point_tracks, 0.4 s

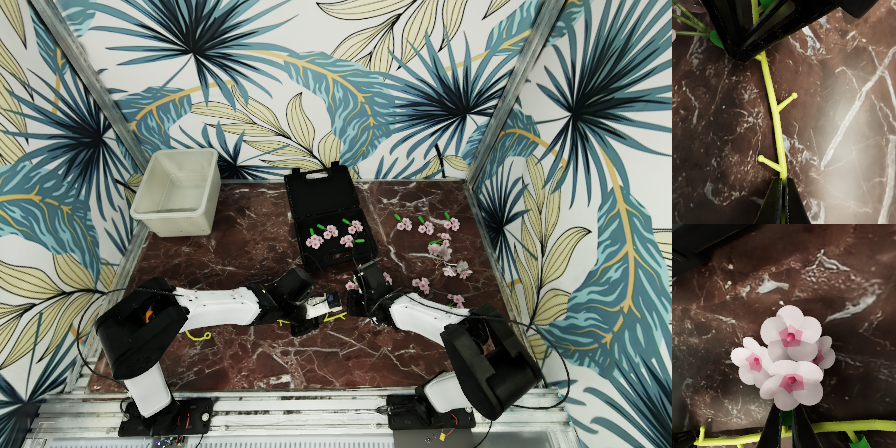R 54 221 909, -30 20 93, 95 16 28, 9. L -45 262 884, 54 42 73, 19 78 -59, 4. Camera 880, 1 -60 -80
0: (372.7, 304.1, 0.797)
1: (350.3, 302.5, 0.905)
2: (360.0, 303.4, 0.913)
10: (291.3, 310.5, 0.796)
11: (320.2, 324.7, 0.877)
12: (318.7, 316.1, 0.891)

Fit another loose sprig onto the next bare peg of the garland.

0: (374.0, 311.4, 0.792)
1: (352.9, 310.3, 0.901)
2: (360.5, 311.0, 0.907)
10: (288.1, 315.4, 0.804)
11: (313.7, 329.9, 0.888)
12: (312.5, 323.0, 0.900)
